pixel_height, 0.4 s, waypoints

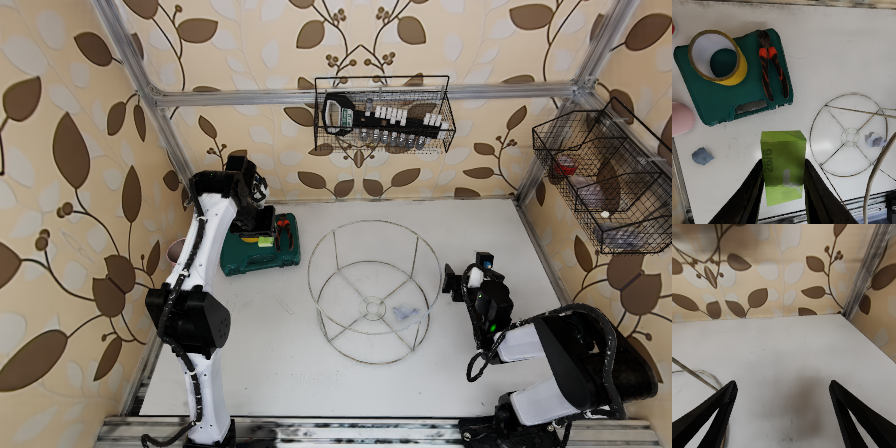R 313 763 496, 4 23 97, 100 4 -5, 93. L -205 649 544, 16 94 30, 99 -14 -9, 35. Camera 879, -3 75 66, 100 4 0

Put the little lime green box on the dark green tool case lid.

R466269116 L232234147501466500496
